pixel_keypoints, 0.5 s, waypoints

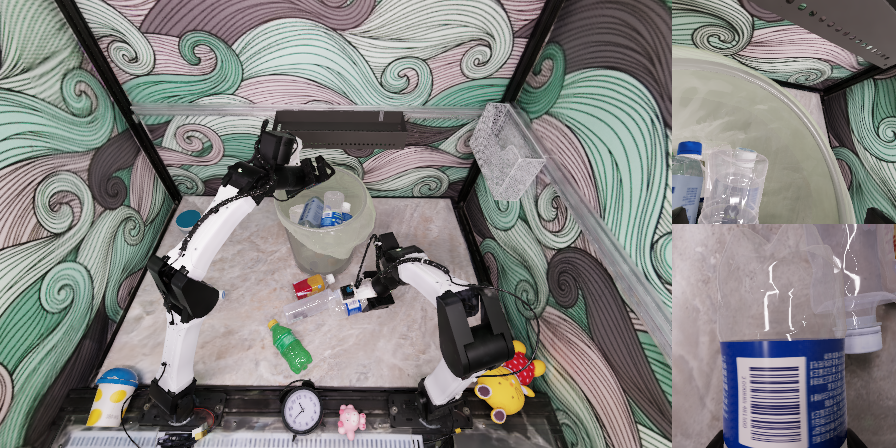R 76 221 870, -46 58 68, -29 -81 50, 55. L -47 -126 813, 56 -13 82, 77 -28 -58, 93. Camera 879, 0 -64 -76

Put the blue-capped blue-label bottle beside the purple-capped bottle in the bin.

R553569430526615430521581432 L424429389470406424436444412
